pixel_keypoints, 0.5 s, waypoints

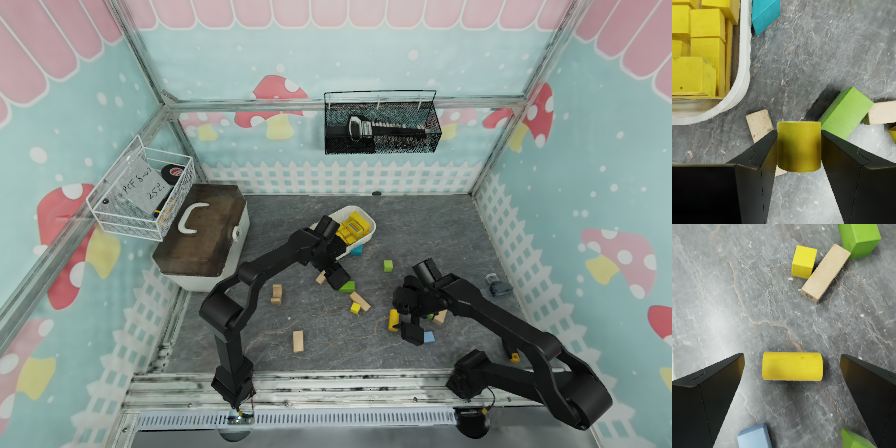R 183 268 829, -49 47 74, 20 -76 62, 73. L -14 145 912, 29 40 87, 60 63 -49, 25. Camera 887, 1 -62 -78

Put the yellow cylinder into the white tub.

R590619501560659497562610504 L486520528501544529495534523
